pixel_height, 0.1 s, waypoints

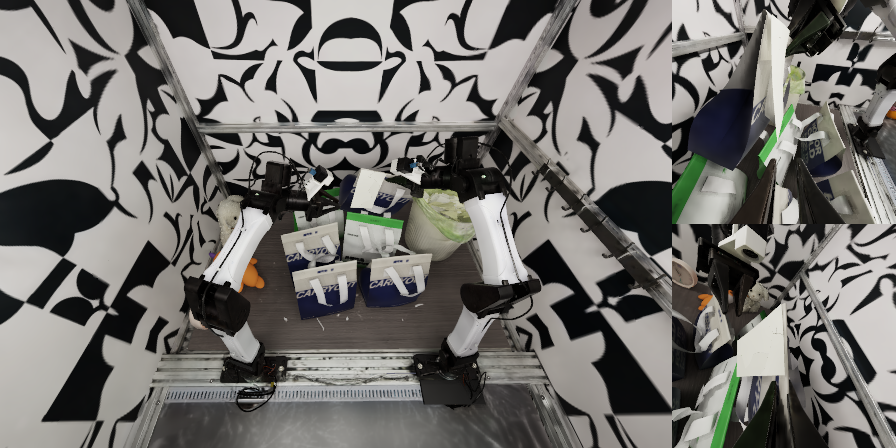R 164 444 532, -80 39 46, 16 -60 78, 10. L 4 515 492, 93 31 20, 23 -5 -97, 22. Camera 893, 1 78 63, 100 -1 0

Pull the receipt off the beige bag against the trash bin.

R391176459501499502490 L335204379500501500501
